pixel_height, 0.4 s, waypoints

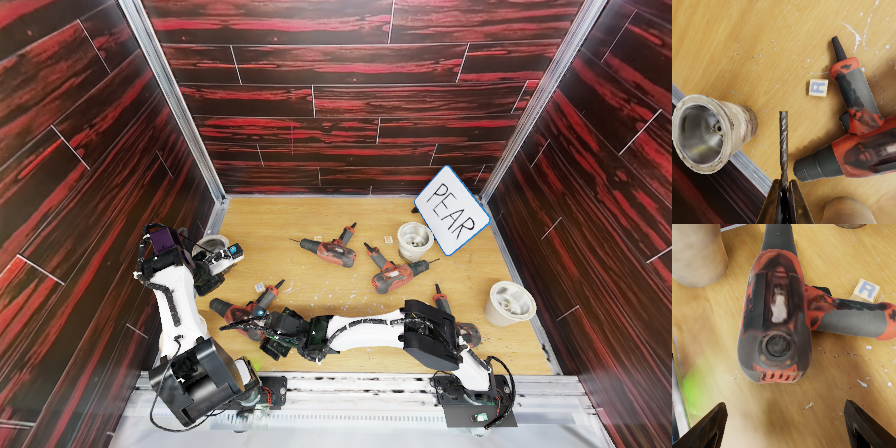R -191 826 277, -63 70 34, 45 -3 89, 81. L -337 705 394, 11 88 46, 56 33 -76, 4. Camera 897, -1 78 63, 100 1 0

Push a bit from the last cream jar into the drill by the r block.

R269332070498500503501 L221277189496501497496
